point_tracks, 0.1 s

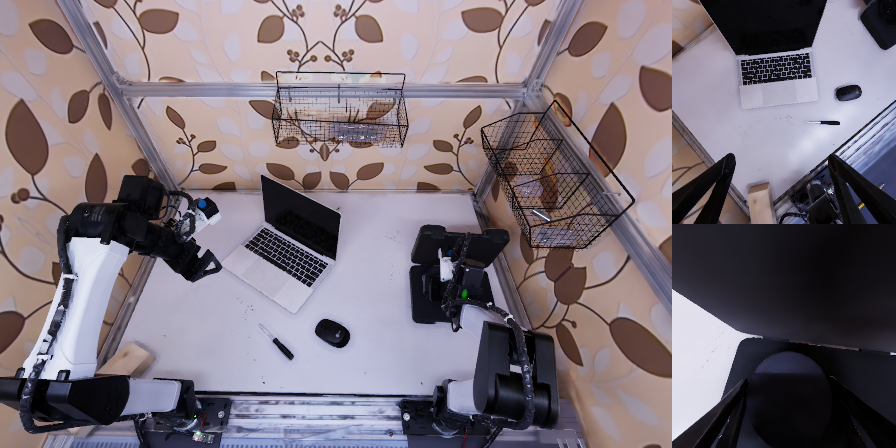R 298 158 939, -3 -16 99, 100 -5 2, 77. L -294 69 714, 31 30 90, 75 50 -43, 93. Camera 888, -1 -63 -77
0: (455.1, 293.6, 0.821)
1: (422.2, 279.2, 0.938)
2: (455.3, 277.4, 0.940)
10: (159.1, 241.6, 0.606)
11: (218.1, 269.5, 0.690)
12: (188.5, 241.8, 0.738)

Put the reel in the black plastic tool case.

0: (453.6, 296.8, 0.829)
1: (422.4, 282.3, 0.946)
2: (451.4, 280.1, 0.949)
10: (159.1, 241.6, 0.606)
11: (218.1, 269.6, 0.690)
12: (188.6, 242.0, 0.738)
